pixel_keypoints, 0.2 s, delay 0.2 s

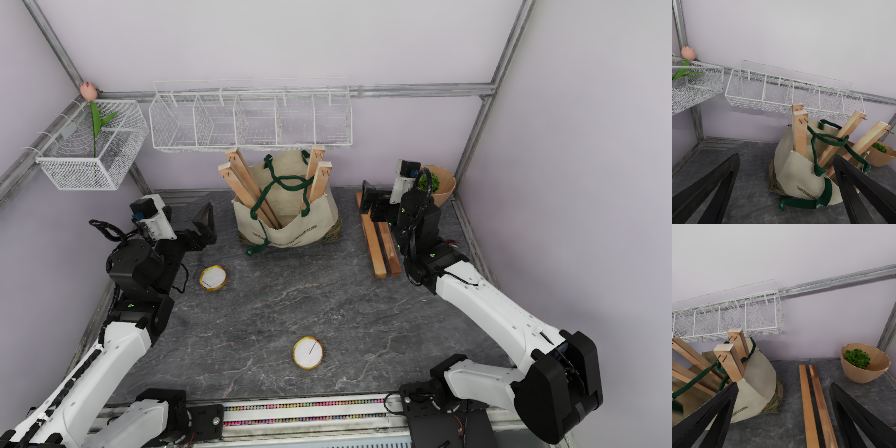R 114 -86 737, -19 -69 70, 96 1 27, 95. L -326 -29 694, 6 -81 59, 98 -6 -19, 96. Camera 855, 2 -64 -77

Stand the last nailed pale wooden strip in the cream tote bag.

R580507496534456495582455501 L332551500378477499329483501
